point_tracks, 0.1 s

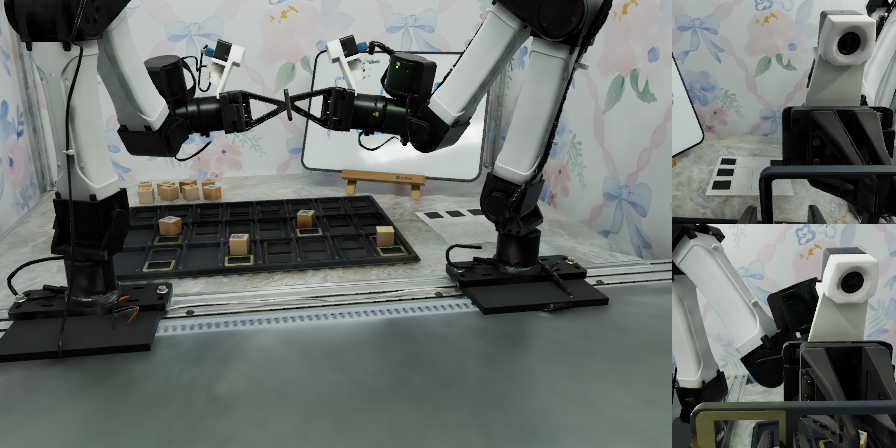R -66 -193 922, -99 -11 -13, -10 -21 97, 11. L -99 -197 969, 99 -13 7, 10 22 -97, 27. Camera 373, 0 -95 -32
0: (368.1, 113.0, 0.937)
1: (295.0, 103.1, 0.907)
2: (294.3, 102.9, 0.937)
10: (205.4, 115.2, 0.960)
11: (277.1, 106.8, 0.946)
12: (277.2, 106.2, 0.991)

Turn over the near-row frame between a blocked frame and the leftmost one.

0: (371.3, 112.1, 0.935)
1: (298.2, 100.4, 0.910)
2: (297.8, 100.1, 0.929)
10: (207.0, 112.7, 0.963)
11: (278.5, 104.2, 0.949)
12: (278.4, 103.4, 0.994)
